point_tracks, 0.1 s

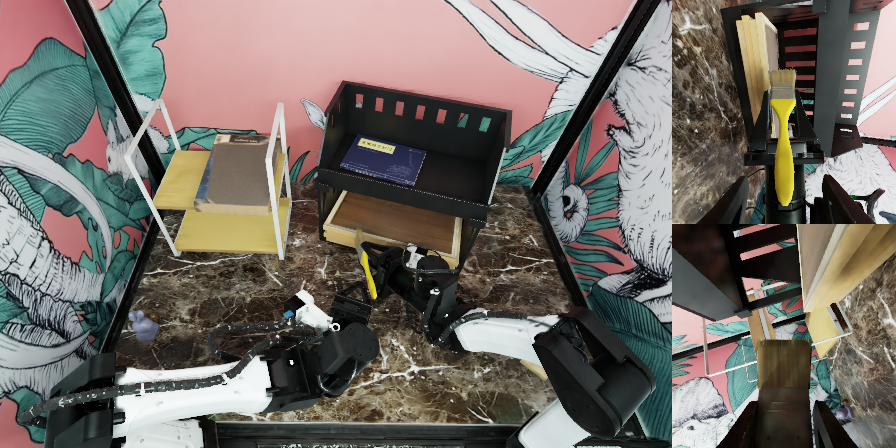R 65 65 847, -66 -48 57, -12 82 55, 37. L 39 138 730, 29 -52 81, 14 -81 -57, 53. Camera 880, 0 -63 -77
0: (408.5, 285.6, 0.778)
1: (368.2, 243.3, 0.831)
2: (363.8, 263.9, 0.863)
10: (338.6, 347.5, 0.633)
11: (360.2, 283.8, 0.709)
12: (353.4, 311.4, 0.751)

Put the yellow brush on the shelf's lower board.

0: (408.3, 285.8, 0.779)
1: (366.8, 249.9, 0.841)
2: (365.3, 257.0, 0.853)
10: (338.5, 348.0, 0.634)
11: (360.8, 285.0, 0.711)
12: (353.4, 312.9, 0.752)
